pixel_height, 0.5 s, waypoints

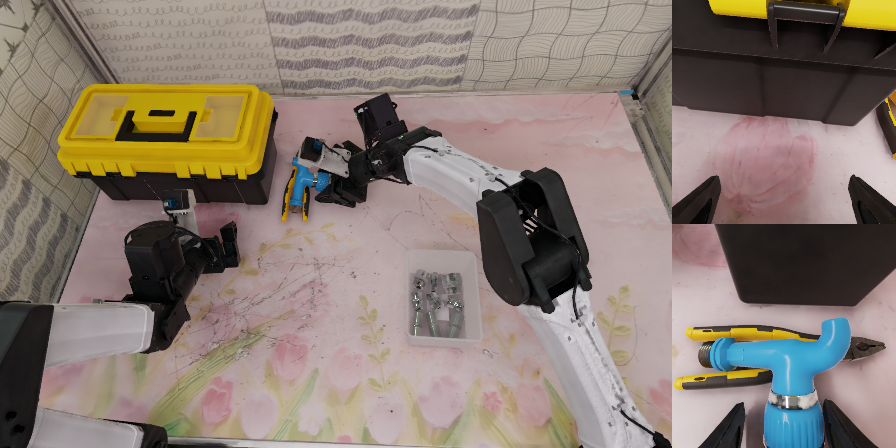R -70 678 487, -75 64 17, 12 -12 99, 58. L -276 649 375, 2 50 86, 100 -4 0, 92. Camera 703, -6 86 50, 100 7 0

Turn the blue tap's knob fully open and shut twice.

R324181025502503500499
